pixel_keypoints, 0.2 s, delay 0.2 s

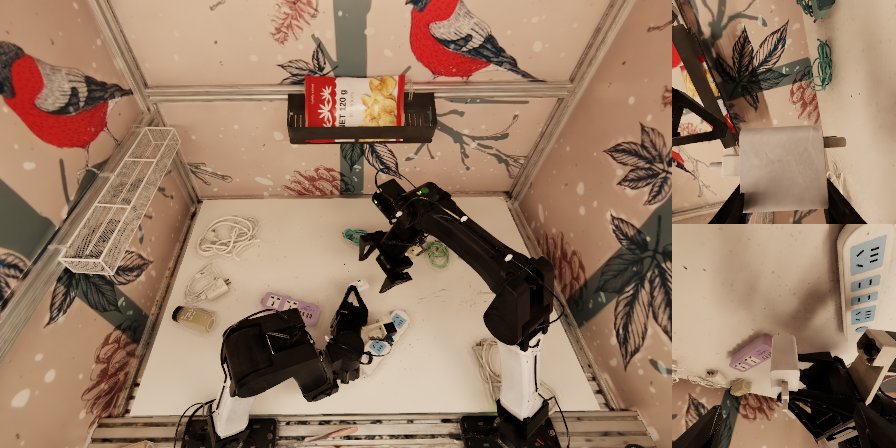R 90 117 806, -40 69 60, 47 72 -52, 93. L 35 178 835, 8 -73 68, -23 65 73, 49. Camera 882, -1 -64 -77

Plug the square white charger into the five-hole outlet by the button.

R563523500527548498549599502 L511675499512610480516602518
